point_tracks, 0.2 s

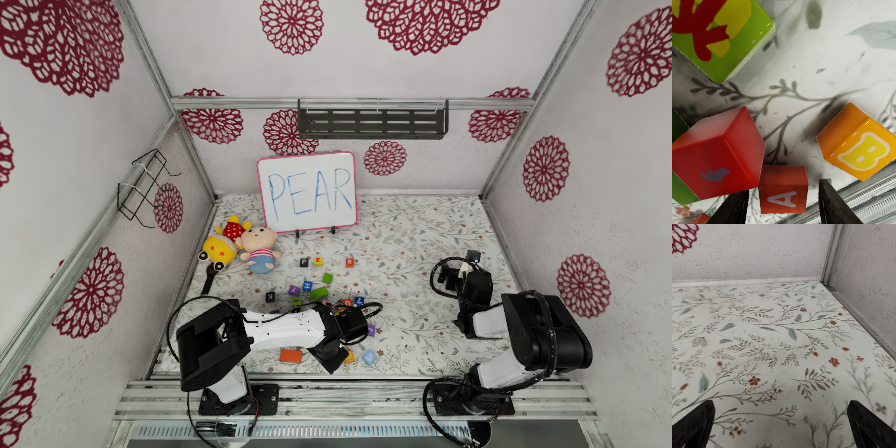R 402 136 928, 21 -51 84, 98 14 -16, 93. L -23 378 811, 0 64 77, 72 53 -44, 47. Camera 884, 0 -64 -77
0: (466.9, 292.5, 0.827)
1: (442.5, 263.5, 0.937)
2: (479.2, 269.1, 0.919)
10: (326.8, 344.4, 0.719)
11: (336.2, 366.9, 0.797)
12: (319.5, 349.4, 0.826)

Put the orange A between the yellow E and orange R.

0: (467.0, 292.5, 0.827)
1: (442.5, 263.4, 0.937)
2: (479.2, 269.1, 0.919)
10: (326.8, 344.4, 0.719)
11: (335.9, 366.7, 0.797)
12: (319.6, 349.7, 0.825)
